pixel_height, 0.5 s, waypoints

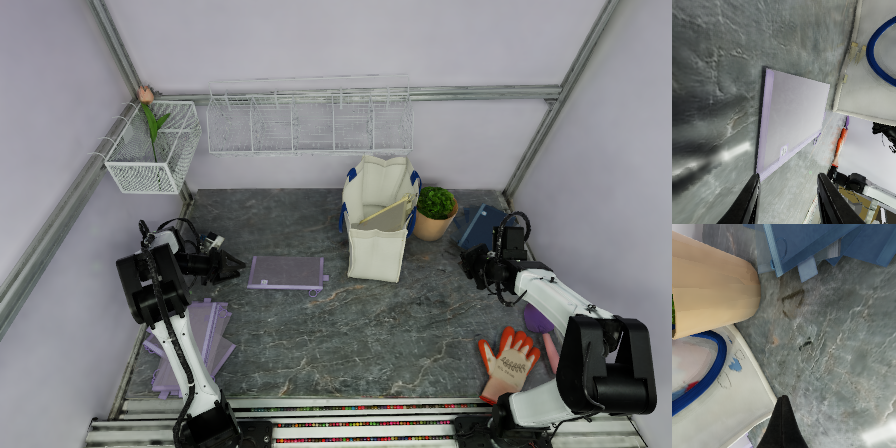R 348 788 503, -21 76 61, 44 63 -64, 0. L -280 850 518, 82 54 20, 52 -84 13, 41. Camera 900, 0 78 63, 100 0 0

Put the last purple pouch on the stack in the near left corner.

R402297107490444454500 L238270050500500500501
